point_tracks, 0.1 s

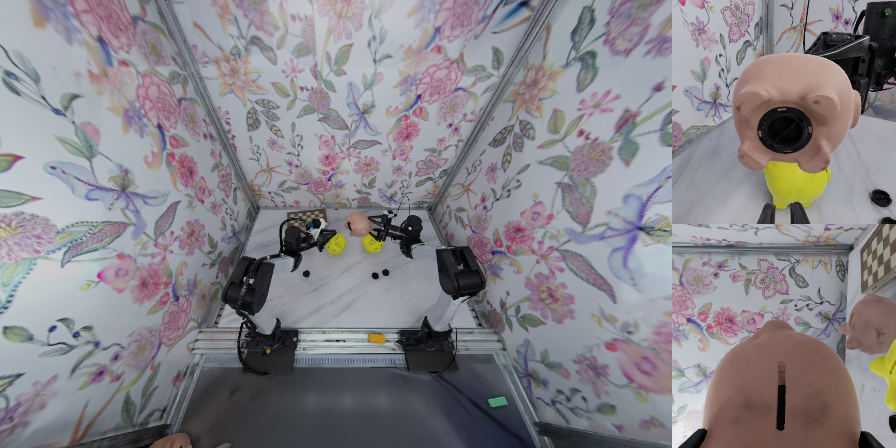R 151 2 856, -93 -28 24, 0 65 76, 77. L -12 38 827, 90 -33 30, 44 68 -59, 9. Camera 885, 0 -65 -76
0: (395.7, 232.3, 0.826)
1: (370.7, 217.3, 0.819)
2: (367.8, 231.2, 0.892)
10: (307.6, 242.5, 0.791)
11: (334.7, 235.1, 0.818)
12: (331.9, 230.4, 0.835)

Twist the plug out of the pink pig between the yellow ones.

0: (395.6, 232.5, 0.827)
1: (370.0, 220.7, 0.836)
2: (368.3, 228.8, 0.878)
10: (307.9, 242.5, 0.792)
11: (334.9, 234.9, 0.820)
12: (332.2, 230.5, 0.836)
